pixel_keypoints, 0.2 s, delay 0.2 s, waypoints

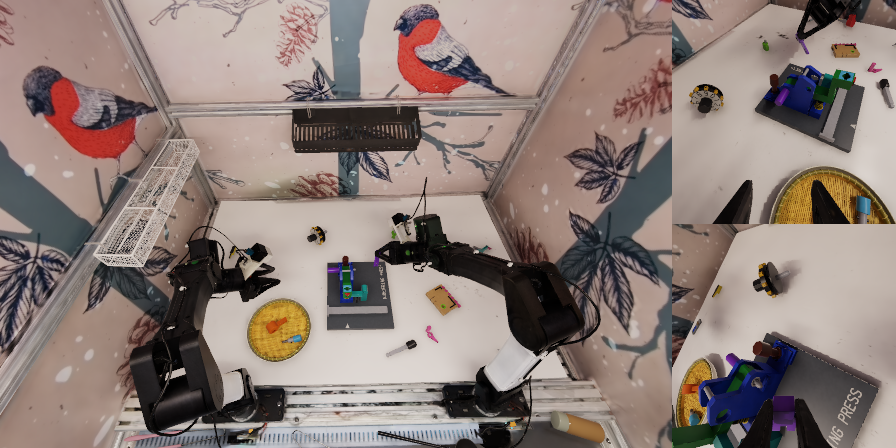R 138 91 903, -71 10 69, 70 3 71, 13. L -172 141 791, 77 2 63, 45 67 -58, 40. Camera 883, -1 -64 -77

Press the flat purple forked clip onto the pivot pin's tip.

R572538500532541480534536472 L393584500441588503435566497
